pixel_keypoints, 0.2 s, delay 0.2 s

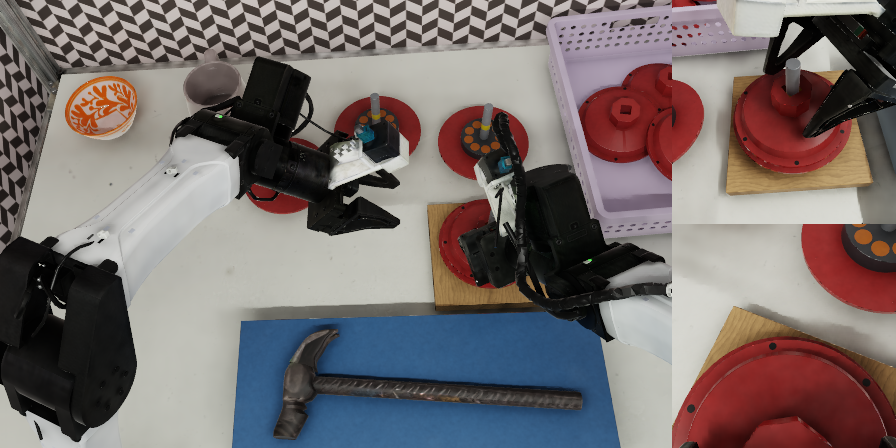R 197 9 848, -21 -19 96, 91 -40 11, 76. L 61 -27 801, 86 27 43, -4 88 -47, 51. Camera 847, -10 -46 -88

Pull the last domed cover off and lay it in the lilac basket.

R702532495618521495689473495 L462421500551509499551426501
